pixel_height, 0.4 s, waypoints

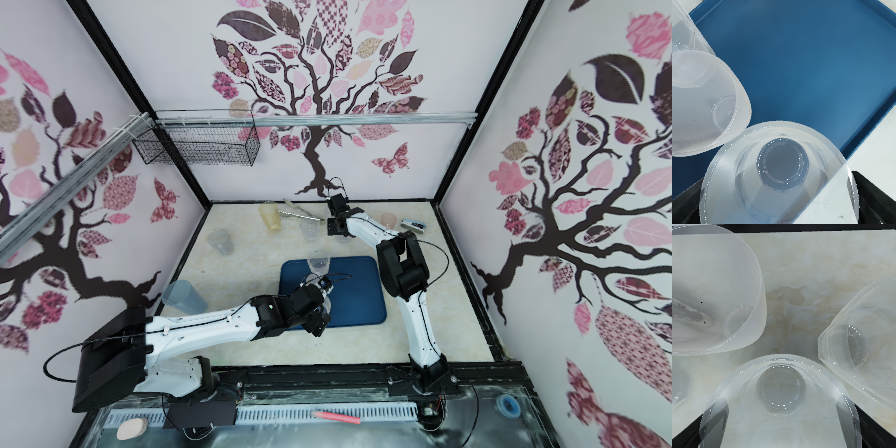R 31 729 584, 1 83 55, 100 0 -2, 83. L -62 719 251, 37 83 41, 73 1 -68, 89. Camera 800, 0 77 64, 100 0 0

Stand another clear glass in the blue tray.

R344227097500493500476 L304307134500498500501
